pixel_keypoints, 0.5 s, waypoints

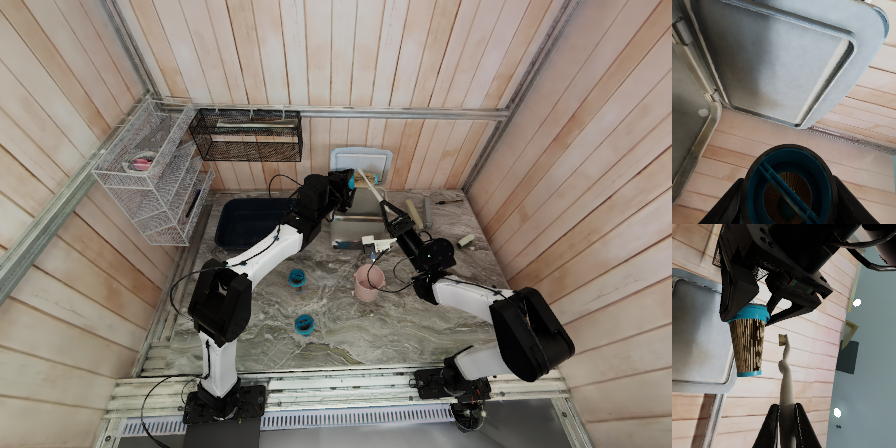R 131 -50 733, -53 -83 17, -16 -10 -98, 9. L 45 -128 805, 58 -57 58, -14 -77 -62, 57. Camera 865, 3 -62 -79

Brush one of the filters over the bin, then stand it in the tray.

R575529514549475517549474531 L488465500513426514514442481
